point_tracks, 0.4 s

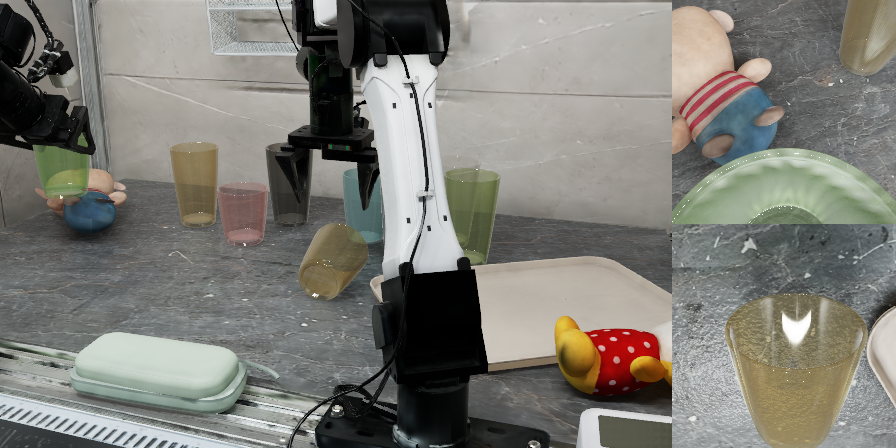R -5 -40 987, 1 94 35, 94 11 -33, 91. L -413 -119 1086, 24 42 88, 95 10 -30, 83. Camera 403, 0 -95 -31
0: (330.9, 108.3, 0.945)
1: (295.1, 191.3, 1.005)
2: (371.0, 199.1, 0.968)
10: (13.0, 100.2, 0.981)
11: (91.8, 147.8, 1.071)
12: (34.9, 143.3, 1.102)

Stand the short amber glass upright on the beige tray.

0: (331.9, 142.7, 0.955)
1: (296.7, 223.3, 1.015)
2: (372.7, 231.4, 0.978)
10: (13.0, 100.2, 0.981)
11: (80.6, 146.9, 1.077)
12: (45.8, 144.1, 1.096)
